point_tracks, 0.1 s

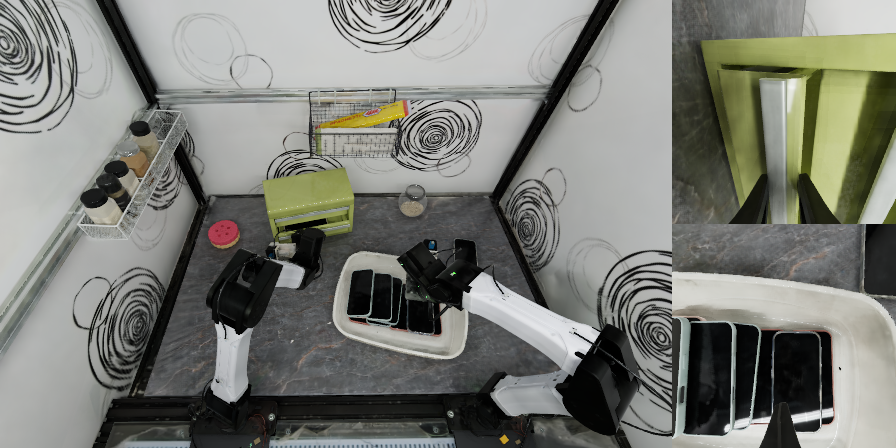R 225 166 827, 8 17 98, 99 10 -10, 0. L -115 35 1030, -22 -44 87, -9 -88 -47, 20. Camera 887, 0 -64 -77
0: (431.2, 288.2, 0.709)
1: (417.5, 286.3, 0.828)
2: (425.2, 287.3, 0.826)
10: (306.2, 253.7, 0.925)
11: (300.3, 229.3, 1.021)
12: (302.0, 239.7, 1.039)

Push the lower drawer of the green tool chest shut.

0: (431.0, 287.7, 0.710)
1: (417.2, 286.7, 0.828)
2: (424.9, 287.5, 0.826)
10: (305.2, 249.0, 0.934)
11: (299.7, 228.0, 1.033)
12: (300.6, 233.3, 1.043)
